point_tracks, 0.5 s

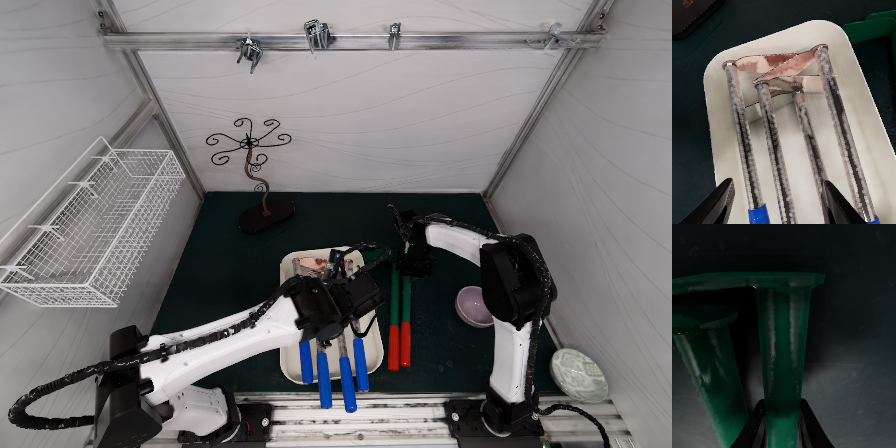R 225 166 861, -1 65 76, 98 14 -11, 22. L -24 172 638, -6 6 100, 97 22 5, 61. Camera 794, 0 -64 -77
0: (416.5, 255.3, 0.770)
1: (400.8, 275.8, 0.864)
2: (414.4, 278.0, 0.859)
10: (327.1, 311.2, 0.518)
11: (342.5, 301.4, 0.640)
12: (308.5, 294.2, 0.636)

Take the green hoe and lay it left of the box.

0: (423.3, 229.8, 0.688)
1: (407.7, 256.6, 0.778)
2: (417.8, 258.7, 0.774)
10: (359.3, 331.4, 0.495)
11: (377.0, 313.2, 0.611)
12: (342.2, 301.2, 0.617)
